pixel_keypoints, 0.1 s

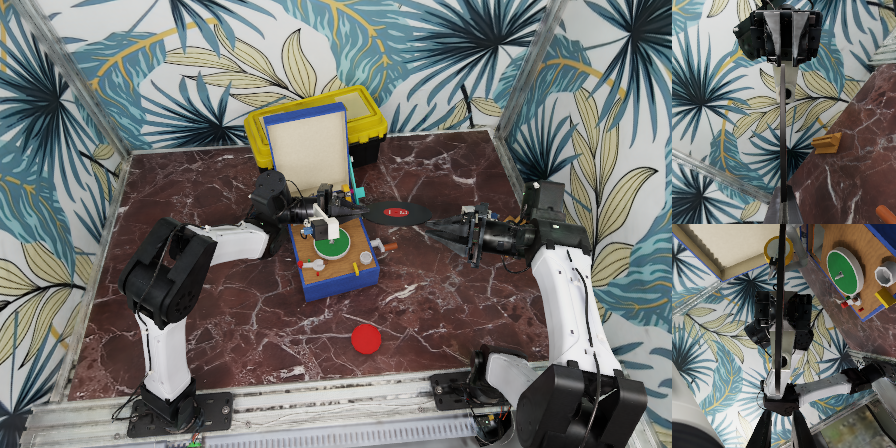R 176 8 716, -92 -14 36, 1 92 40, 16. L 54 -24 795, 99 3 -10, 1 93 37, 3. Camera 882, -1 -55 -84

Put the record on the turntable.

R667523499597492497595523499 L469480500527488499527476501
